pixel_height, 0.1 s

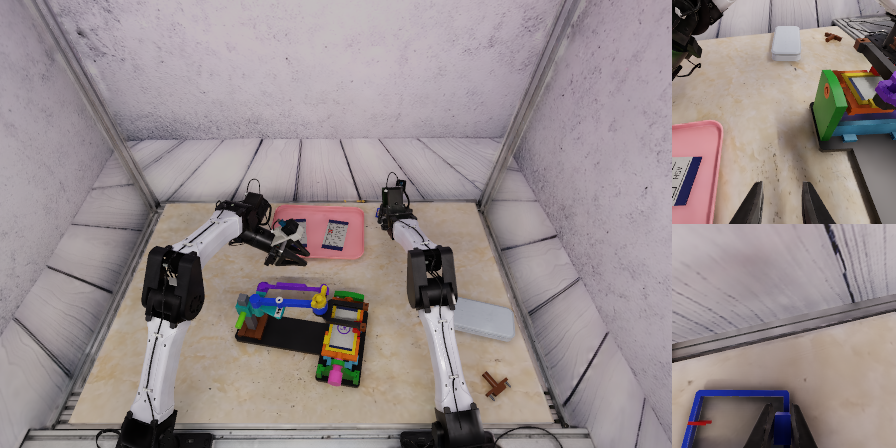R 201 871 820, 20 62 76, 97 -1 -26, 10. L -90 763 555, 88 43 -20, -22 0 -98, 24. Camera 892, 0 75 66, 100 0 0

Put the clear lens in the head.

R396213022500500500490 L303258130500500500499
